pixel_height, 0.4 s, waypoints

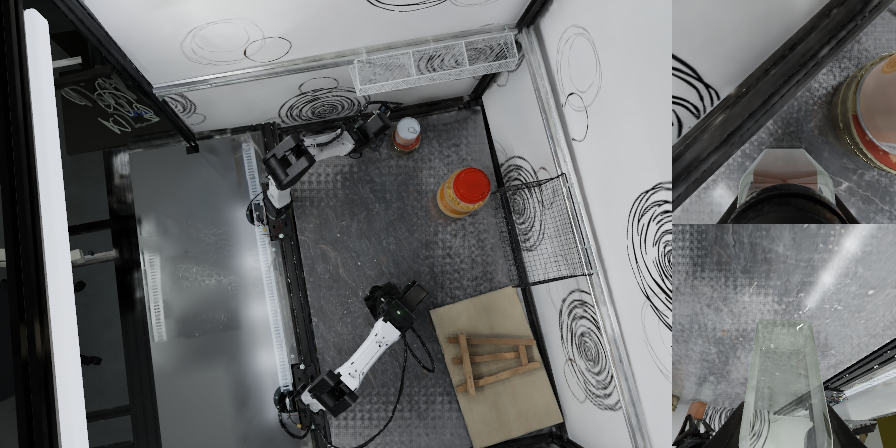R 123 1402 14, -24 91 34, -84 -2 -54, 44. L 130 1480 542, 30 86 42, 83 -1 -56, 44. Camera 1537, 0 99 16, 100 0 0

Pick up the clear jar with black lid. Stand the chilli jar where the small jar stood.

R377292136501500499456 L374134057500500500456
